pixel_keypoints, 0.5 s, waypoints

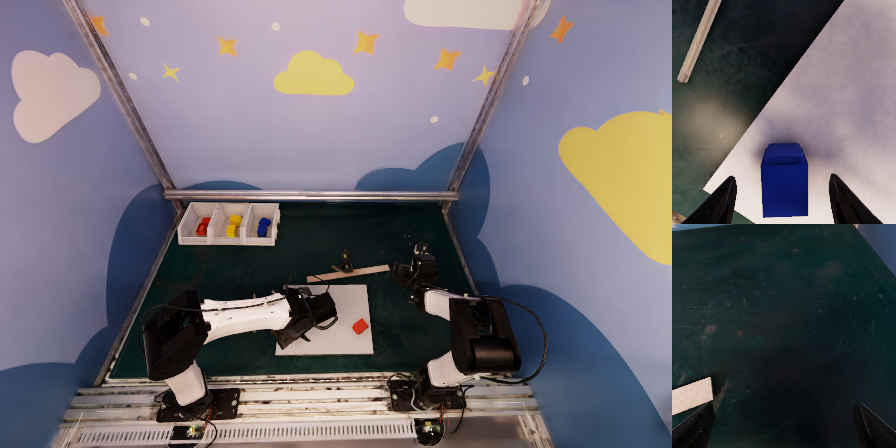R 267 160 983, 11 -16 98, 98 16 -8, 97. L -134 313 841, -22 43 88, 78 -47 42, 66. Camera 891, 3 -67 -74

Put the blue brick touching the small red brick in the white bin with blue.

R582587500559564500593573500 L460649514468642514442672508
